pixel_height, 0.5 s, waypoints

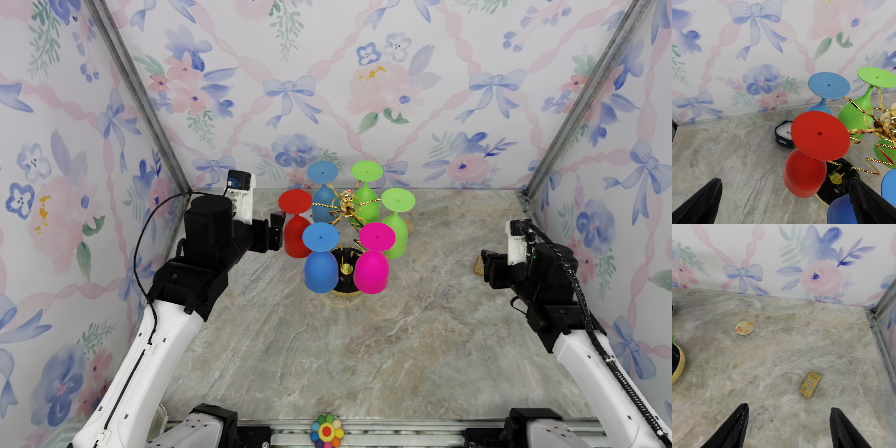R 360 679 455, -5 47 88, 100 -3 7, 60. L -157 548 468, 21 39 90, 97 -1 -23, 93. Camera 902, -1 78 62, 100 1 0

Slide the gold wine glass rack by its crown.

R496251247497486504500 L310203388475530509500
